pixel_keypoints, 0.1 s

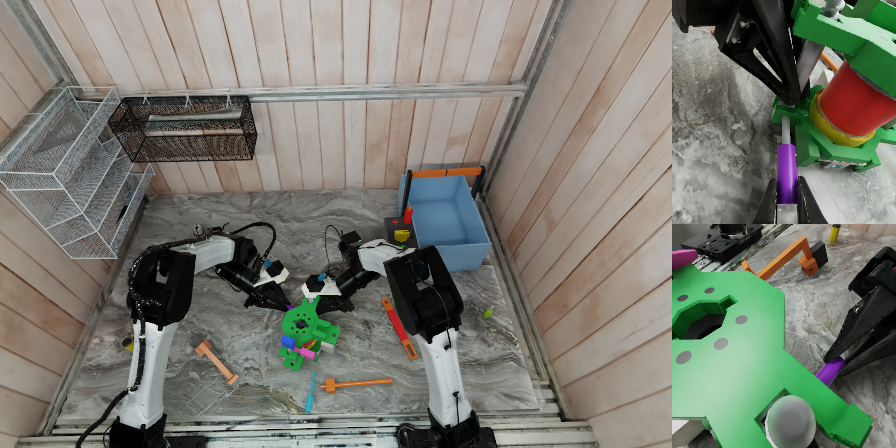R -57 217 914, -76 62 17, -43 -69 58, 12. L -132 211 951, 82 57 4, -32 53 -79, 13. Camera 903, -3 -63 -78

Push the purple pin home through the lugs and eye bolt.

R514586500479634504476624496 L412583499449625504452618493
